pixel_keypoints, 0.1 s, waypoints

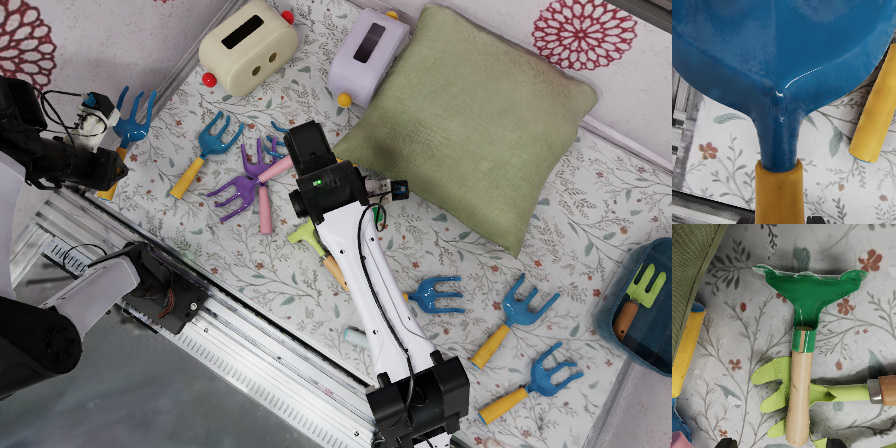R 11 -46 670, 13 -5 99, 12 99 4, 40. L -406 -101 667, 5 -5 100, 96 29 -4, 23. Camera 756, 0 -20 -98

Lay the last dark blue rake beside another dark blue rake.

R499463507504438506508490507 L260432637308441614298437613
